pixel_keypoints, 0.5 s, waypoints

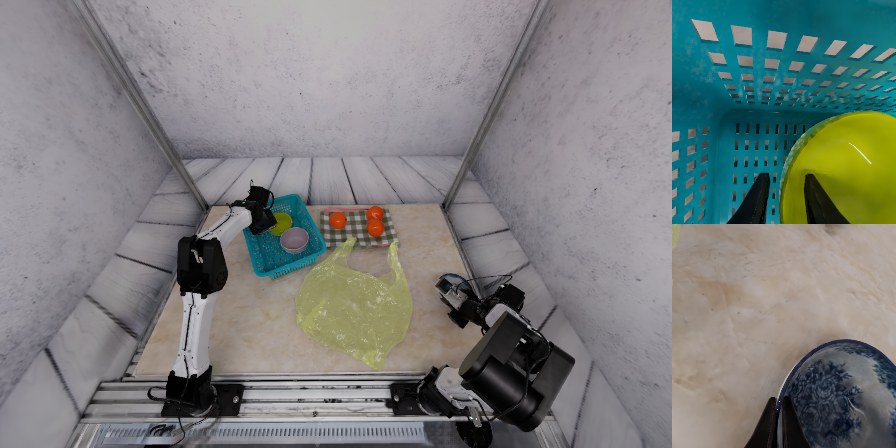R 362 250 777, -27 0 96, 69 -70 19, 6. L -292 12 993, -7 24 97, 86 -48 17, 24. Camera 804, -1 -66 -75

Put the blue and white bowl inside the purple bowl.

R638614325604593358608587353 L399474299421479325406484332
